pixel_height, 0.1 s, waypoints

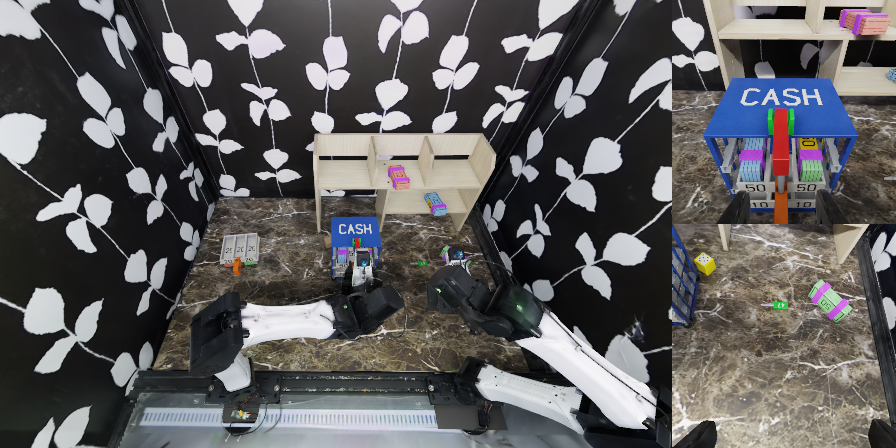R 296 637 319, 14 73 67, 99 -17 -2, 93. L 70 658 397, 0 24 97, 100 -1 0, 41. Camera 883, 1 77 64, 100 -1 0

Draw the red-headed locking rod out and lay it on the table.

R450288246500500501500 L359265228501499501499
